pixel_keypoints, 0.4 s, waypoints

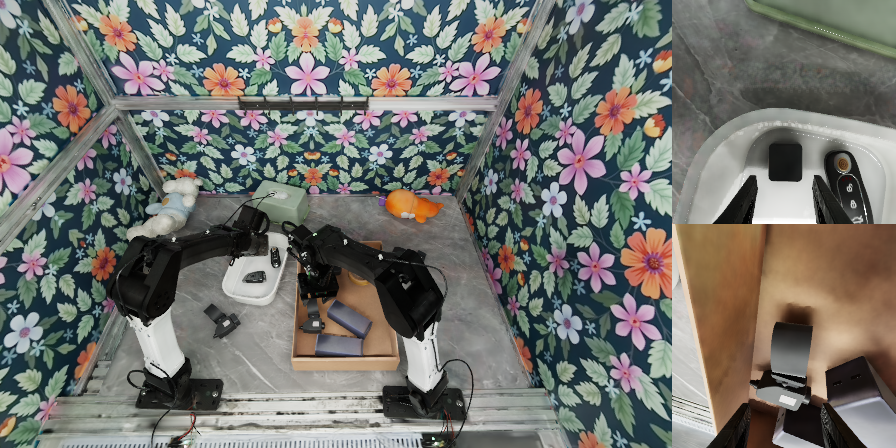R -62 215 864, -17 75 64, 95 -4 31, 51. L -259 76 1017, -2 15 99, 100 -2 2, 42. Camera 882, 1 -64 -77

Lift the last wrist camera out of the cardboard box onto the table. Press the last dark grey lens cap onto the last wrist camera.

R483577518464622511491616515 L414534513430537512415538512
